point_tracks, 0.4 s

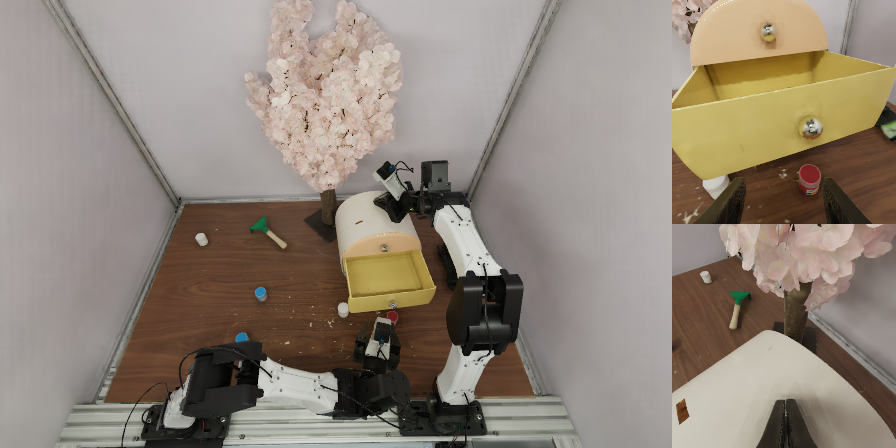R 117 -63 864, -66 -7 75, 61 -63 48, 0. L 108 252 770, 22 -64 74, 97 19 -13, 56. Camera 890, -3 -64 -77
0: (415.1, 202.2, 0.774)
1: (376.4, 203.6, 0.859)
2: (380.3, 199.2, 0.868)
10: (373.4, 374.2, 0.682)
11: (395.2, 329.5, 0.765)
12: (364.6, 322.5, 0.775)

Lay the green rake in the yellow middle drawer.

0: (414.4, 204.7, 0.781)
1: (376.4, 207.1, 0.867)
2: (380.3, 203.0, 0.877)
10: (345.6, 375.3, 0.678)
11: (369.6, 330.0, 0.763)
12: (339.1, 324.1, 0.774)
